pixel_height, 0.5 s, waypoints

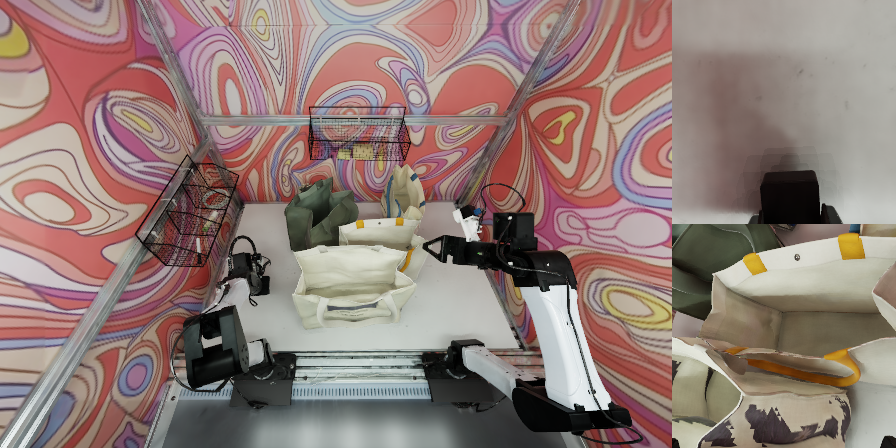R 275 545 359, -54 62 57, 83 50 25, 92. L -293 853 388, -2 92 38, 100 0 5, 23. Camera 893, -1 77 63, 100 1 0

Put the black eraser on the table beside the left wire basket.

L264290024498500500516
